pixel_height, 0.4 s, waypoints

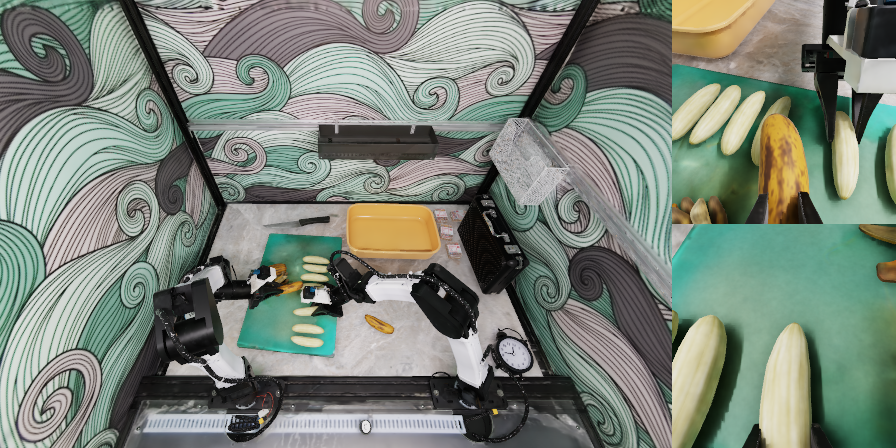R -68 864 367, -73 67 -13, -15 2 99, 24. L -179 789 405, 86 44 25, 26 6 -97, 15. Camera 892, 0 76 65, 100 0 0

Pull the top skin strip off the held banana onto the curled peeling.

R316299049500519500498 L268276093492490505498
